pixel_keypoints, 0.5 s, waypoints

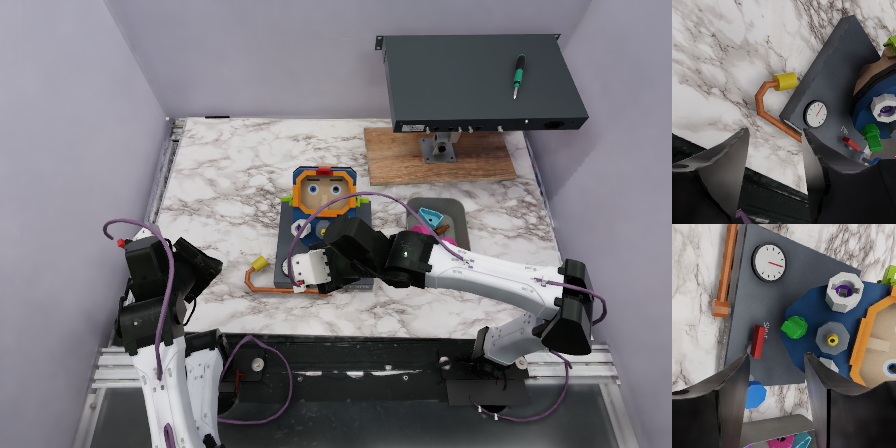R -12 77 824, -63 12 77, -21 -98 -2, 45. L -267 95 809, -5 -29 96, 70 -70 -17, 44. Camera 956, 1 -49 -87

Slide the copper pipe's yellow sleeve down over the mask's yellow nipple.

R498539520475572527463526525 L344615484359561489342595477
